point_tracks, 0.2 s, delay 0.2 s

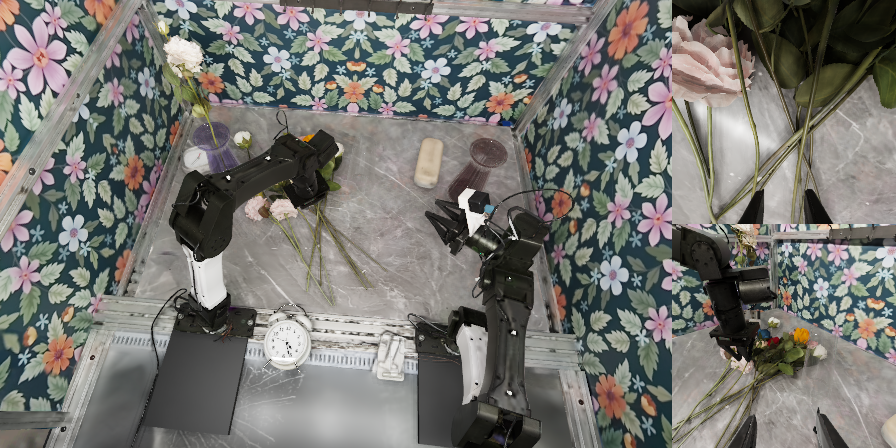R 217 -29 772, -73 -55 40, 68 -65 35, 35. L -71 -57 976, 4 37 93, 86 -48 16, 26. Camera 946, 1 -46 -89
0: (486.1, 242.3, 0.724)
1: (428.7, 218.7, 0.763)
2: (443.5, 202.6, 0.782)
10: (305.0, 181.8, 0.864)
11: (317.4, 199.1, 0.979)
12: (302.8, 207.1, 0.972)

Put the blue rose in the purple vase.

0: (486.2, 242.1, 0.724)
1: (428.9, 218.6, 0.763)
2: (443.3, 202.7, 0.782)
10: (304.4, 190.1, 0.882)
11: (313.7, 209.8, 0.995)
12: (299.1, 217.0, 0.983)
